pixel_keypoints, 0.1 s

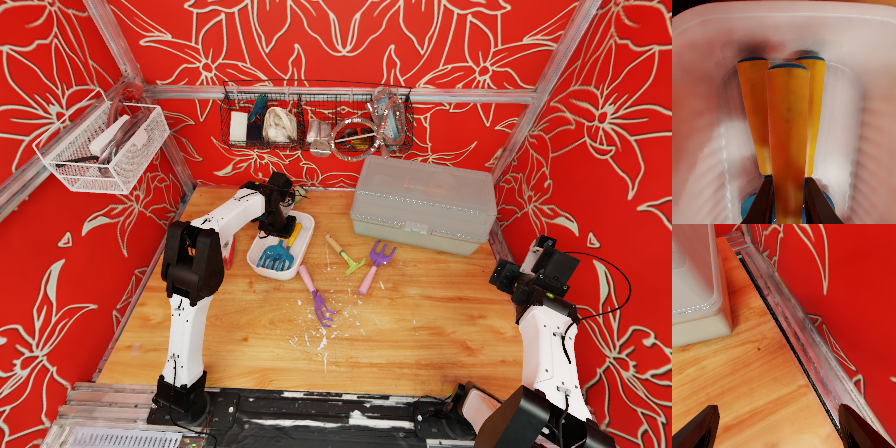R 450 129 719, 37 -7 92, 87 37 -32, 80. L -169 36 933, 6 45 89, 97 19 -16, 20. Camera 794, -1 -65 -76

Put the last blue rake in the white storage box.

R691597500657564502704591498 L441492513457519511443516513
